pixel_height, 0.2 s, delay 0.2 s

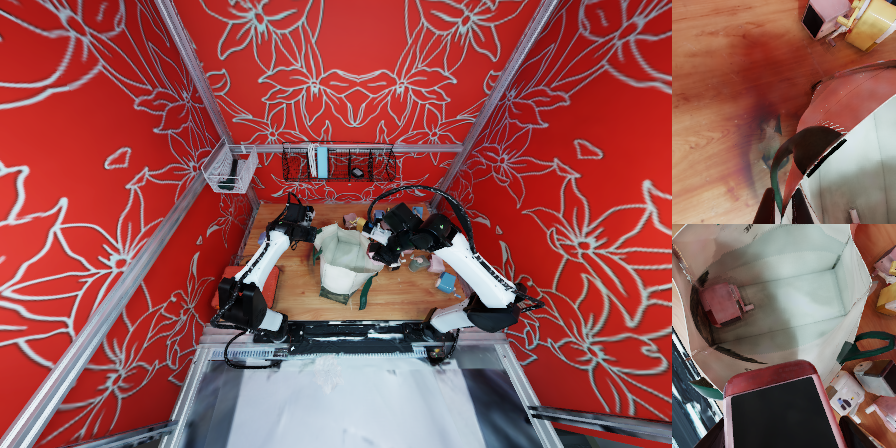R 156 577 356, -36 89 29, 49 -9 87, 63. L -104 681 502, 29 81 51, 94 -14 -31, 10. Camera 879, 0 77 64, 100 -1 0

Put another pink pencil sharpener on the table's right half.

R389251330495525512460 L312235199500500500490
